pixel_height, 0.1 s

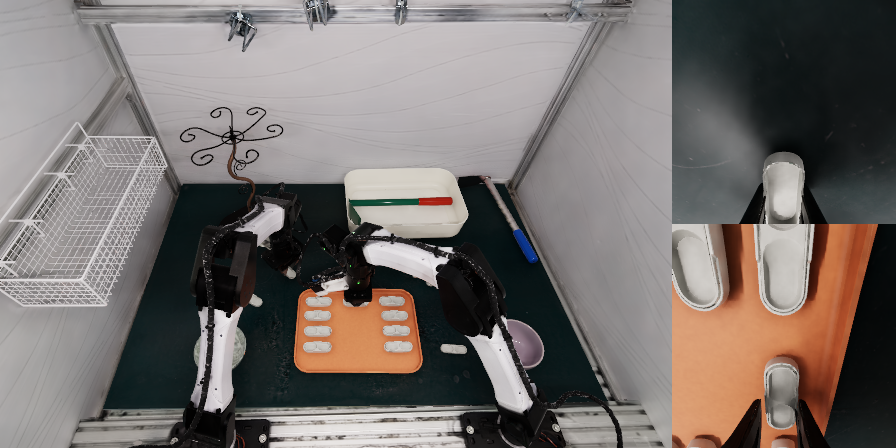R 60 833 454, 1 100 0, -1 0 100, 25. L -134 848 555, 1 100 0, 70 0 72, 23. Camera 865, 1 76 65, 100 -1 0

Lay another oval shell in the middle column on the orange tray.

R357296047500500500501 L286265036500501500495
